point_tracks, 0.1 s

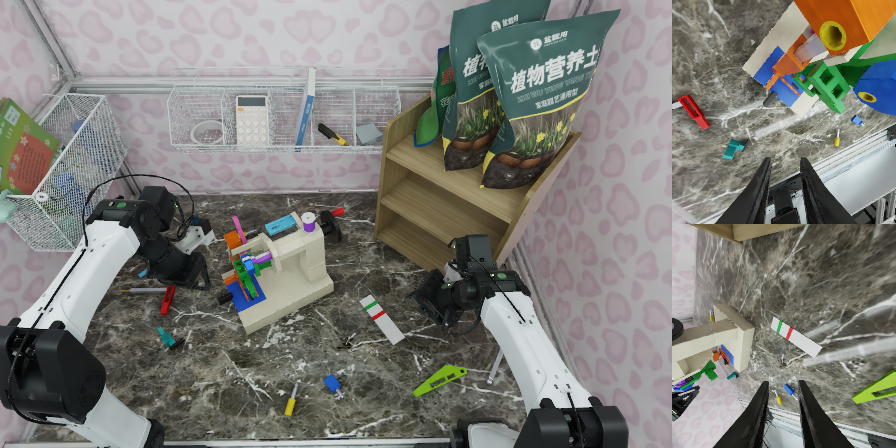R 172 167 817, -44 26 86, 66 75 11, 31. L -286 128 804, 29 57 77, 92 6 -39, 28. Camera 879, -1 -64 -77
0: (456.6, 296.8, 0.714)
1: (409.1, 293.6, 0.814)
2: (424.1, 310.8, 0.819)
10: (163.2, 256.0, 0.712)
11: (208.6, 286.4, 0.795)
12: (190.9, 283.5, 0.814)

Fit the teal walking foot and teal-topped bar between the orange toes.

0: (467.8, 313.1, 0.712)
1: (422.5, 312.9, 0.815)
2: (439.5, 328.2, 0.818)
10: (159.0, 258.3, 0.723)
11: (203.1, 289.7, 0.804)
12: (184.4, 289.4, 0.819)
